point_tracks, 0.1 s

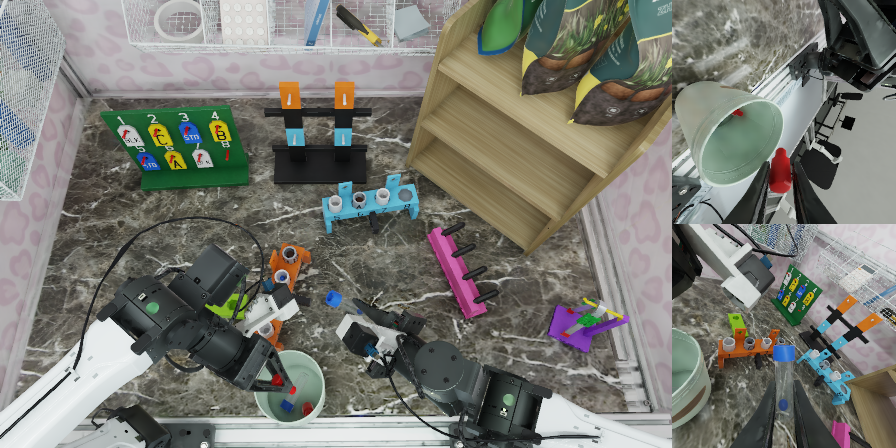R 30 130 699, -68 -46 56, 52 -85 -7, 18. L -80 223 657, 66 62 43, 58 -6 -81, 21. Camera 896, 1 -40 -91
0: (419.0, 361.8, 0.631)
1: (349.4, 321.8, 0.700)
2: (362.6, 300.7, 0.698)
10: (213.0, 339.3, 0.606)
11: (286.3, 386.0, 0.641)
12: (272.3, 379.7, 0.674)

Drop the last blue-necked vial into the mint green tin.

0: (418.8, 361.9, 0.631)
1: (352.4, 316.9, 0.699)
2: (359.5, 305.6, 0.698)
10: (212.8, 340.3, 0.604)
11: (290.1, 388.2, 0.632)
12: (269.2, 377.2, 0.683)
